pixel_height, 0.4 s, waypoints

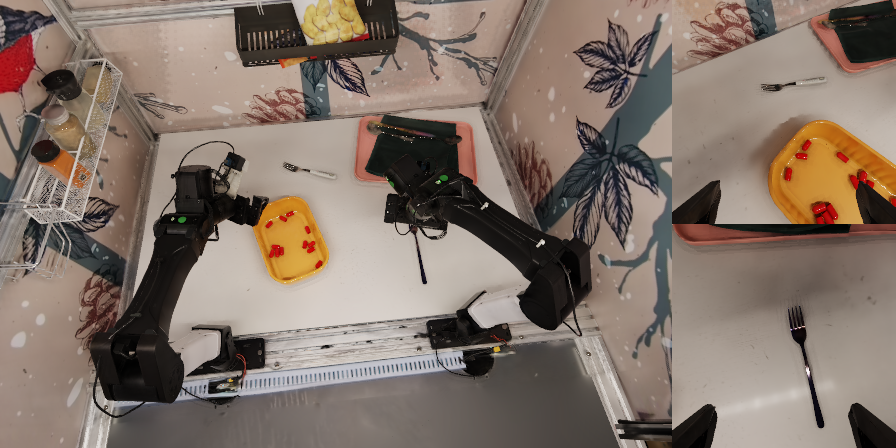R 171 789 445, 4 93 36, 99 1 -15, 88. L -227 740 482, 34 63 70, 90 0 -43, 88. Camera 945, -2 88 48, 100 2 0

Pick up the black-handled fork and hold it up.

R414221156493501499500 L249194210501501500500
